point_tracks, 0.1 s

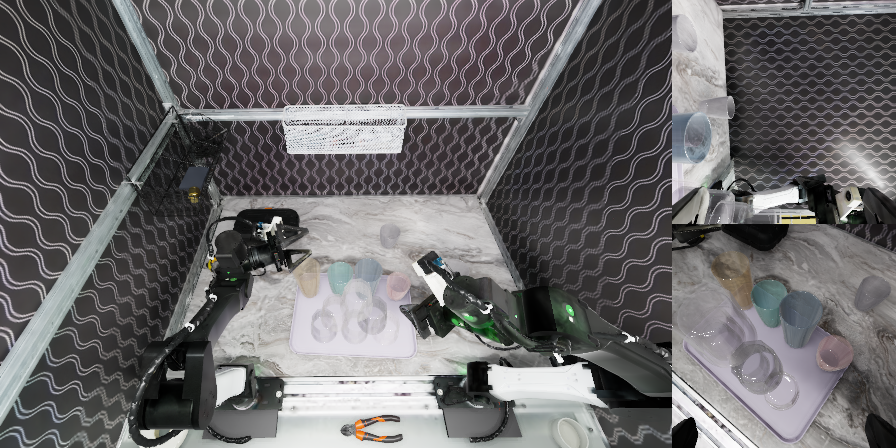R 180 156 597, -44 -1 90, 80 -46 39, 93. L -82 50 732, 94 -28 22, -1 -63 -78, 94. Camera 881, -1 -63 -77
0: (469.1, 313.6, 0.489)
1: (401.8, 312.6, 0.575)
2: (437.8, 282.7, 0.619)
10: (259.1, 256.8, 0.707)
11: (302.5, 229.6, 0.688)
12: (306.6, 254.8, 0.777)

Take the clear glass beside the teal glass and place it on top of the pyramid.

0: (474.4, 313.8, 0.489)
1: (405.5, 310.1, 0.575)
2: (442.1, 280.2, 0.617)
10: (259.1, 256.8, 0.707)
11: (302.4, 229.6, 0.688)
12: (306.6, 254.8, 0.777)
